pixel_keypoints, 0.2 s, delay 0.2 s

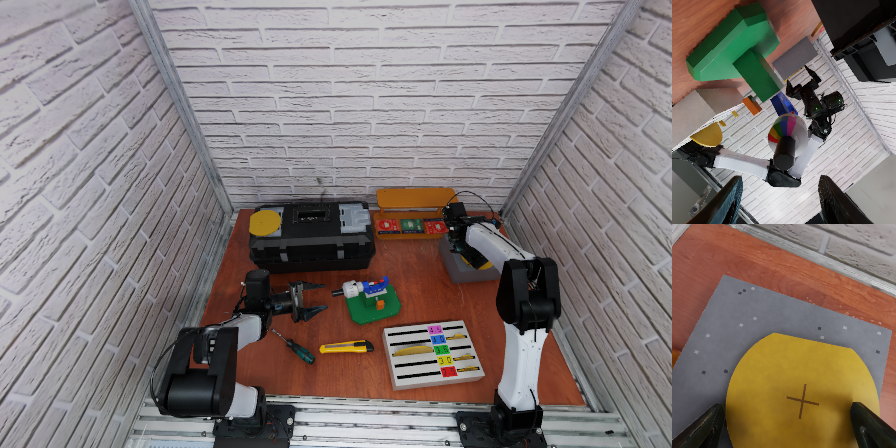R 463 93 965, 59 32 74, 43 66 -62, 89. L -41 208 817, 95 -9 30, -11 -99 6, 54. Camera 894, -2 -65 -76

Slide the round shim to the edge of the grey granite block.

R632531490632535485654565484 L444619500484587500487630500
